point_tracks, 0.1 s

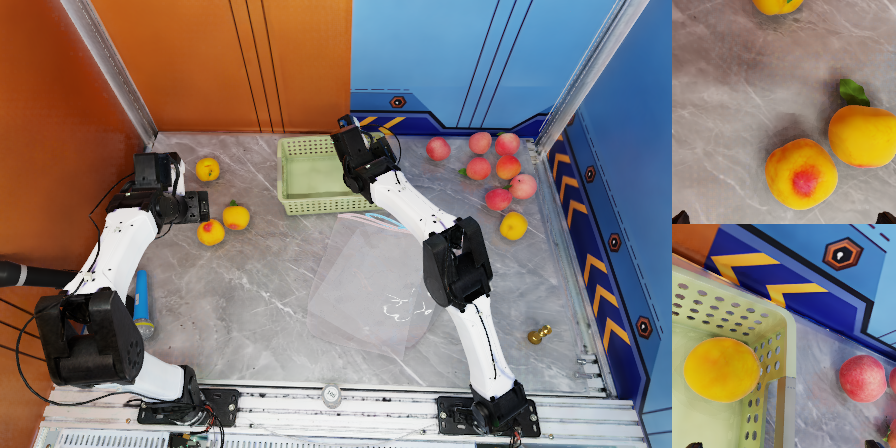R 92 -174 1013, 26 -41 88, 83 -37 -42, 71. L -336 -35 930, -4 -3 100, 100 -8 3, 82. Camera 933, -1 -51 -86
0: (363.5, 167.1, 0.908)
1: (357.7, 161.2, 1.032)
2: (389.7, 144.8, 0.994)
10: (167.6, 208.2, 0.811)
11: (210.0, 206.6, 0.932)
12: (164.5, 210.2, 0.929)

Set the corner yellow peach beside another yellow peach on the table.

0: (352.3, 170.1, 0.889)
1: (347.8, 162.0, 1.012)
2: (378.4, 142.2, 0.969)
10: (167.6, 208.1, 0.811)
11: (210.1, 206.6, 0.932)
12: (164.4, 210.2, 0.929)
